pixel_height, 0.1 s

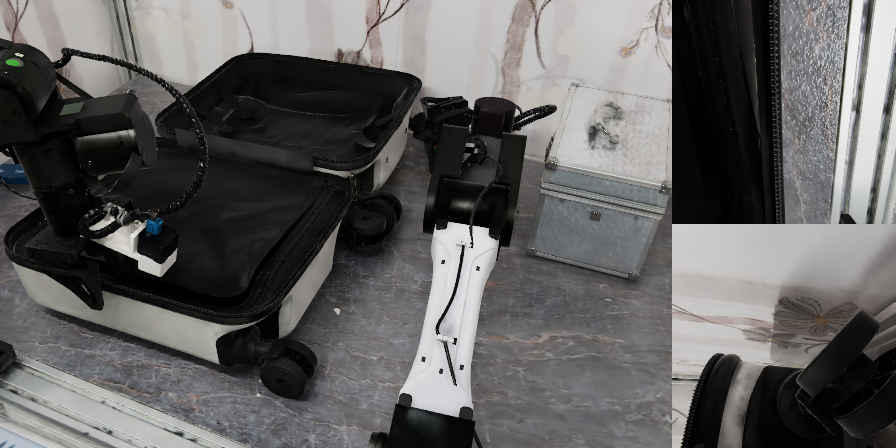R 159 566 999, -39 8 92, 13 99 -4, 75. L -258 521 551, 15 99 -7, -38 0 -93, 50. Camera 642, 0 62 79, 100 0 0

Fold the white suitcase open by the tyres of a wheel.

R440131077485512498501 L100261154499498498505
